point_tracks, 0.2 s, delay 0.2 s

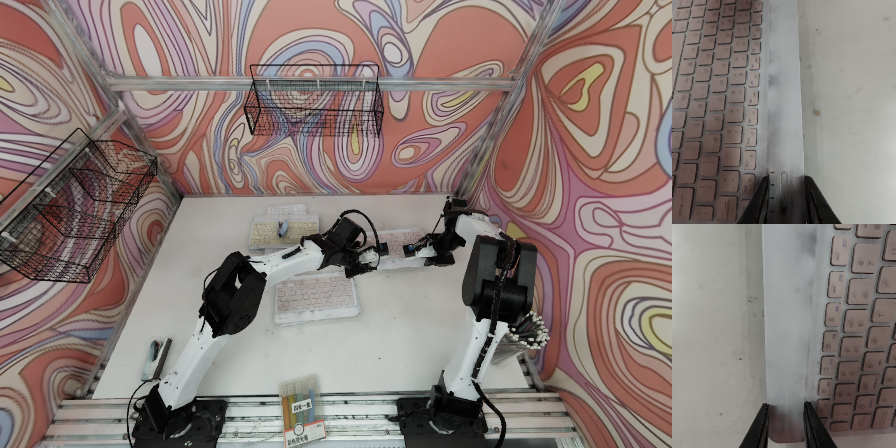R 295 118 883, -20 52 83, -11 -85 51, 26. L 104 133 867, 63 33 70, 11 86 -50, 26. Camera 797, 0 -63 -78
0: (446.4, 243.3, 0.783)
1: (428.6, 267.0, 0.871)
2: (424.6, 253.8, 0.895)
10: (345.7, 256.5, 0.783)
11: (369.7, 272.5, 0.856)
12: (367.3, 258.9, 0.879)

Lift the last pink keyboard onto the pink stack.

0: (433.9, 244.2, 0.726)
1: (416.7, 269.0, 0.815)
2: (413.4, 256.9, 0.836)
10: (324.4, 256.2, 0.727)
11: (352.9, 273.2, 0.797)
12: (351.2, 261.1, 0.818)
